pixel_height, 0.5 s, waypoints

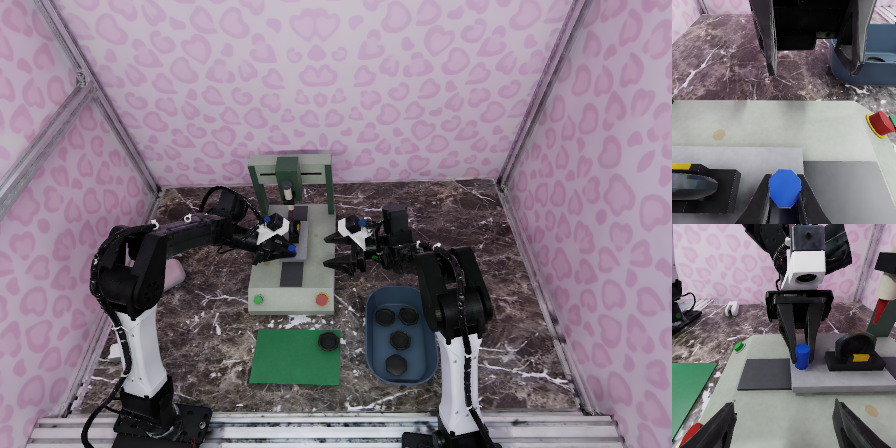R -44 772 528, -99 13 2, 2 2 100, 68. L -148 803 553, 88 47 -1, -1 0 -100, 19. Camera 898, -3 78 62, 100 3 0

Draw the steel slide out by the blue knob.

R329251126500500500501 L287277095498499501495
